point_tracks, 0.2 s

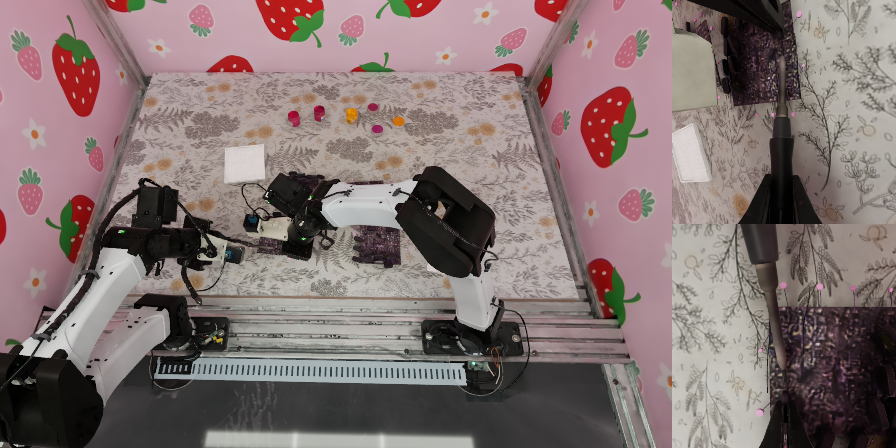R -109 54 889, -38 39 84, 11 -88 46, 4. L -248 39 848, 42 3 90, -20 98 6, 15. Camera 832, -2 -46 -89
0: (304.9, 227.5, 0.789)
1: (287.6, 252.5, 0.884)
2: (289.3, 242.9, 0.895)
10: (179.2, 242.3, 0.739)
11: (221.1, 249.5, 0.849)
12: (224.0, 234.1, 0.847)

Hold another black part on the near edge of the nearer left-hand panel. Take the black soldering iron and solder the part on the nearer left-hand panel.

0: (304.8, 228.0, 0.791)
1: (287.9, 252.1, 0.887)
2: (289.4, 244.2, 0.897)
10: (179.1, 242.4, 0.739)
11: (221.6, 246.2, 0.848)
12: (223.3, 237.3, 0.847)
